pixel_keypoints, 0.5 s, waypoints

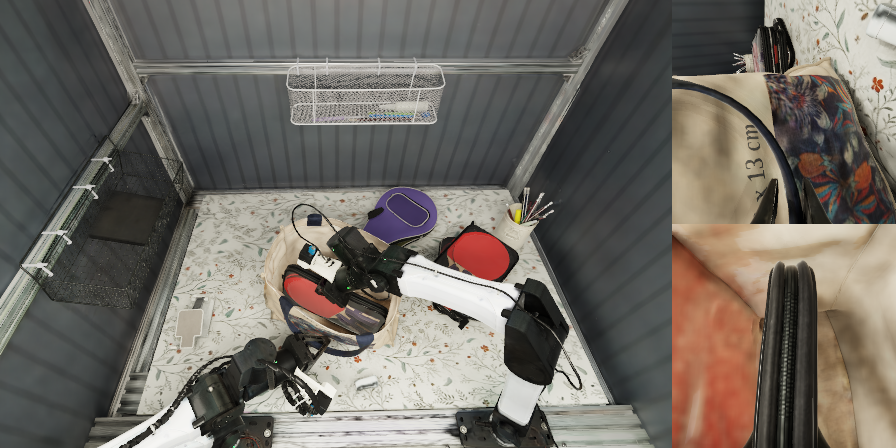R -35 152 816, -59 33 74, 39 -68 62, 17. L -28 260 745, 76 -20 61, -33 69 64, 15. Camera 893, -1 -63 -78

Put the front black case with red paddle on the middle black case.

R548574444495574423499564412 L439716501485679495488673508
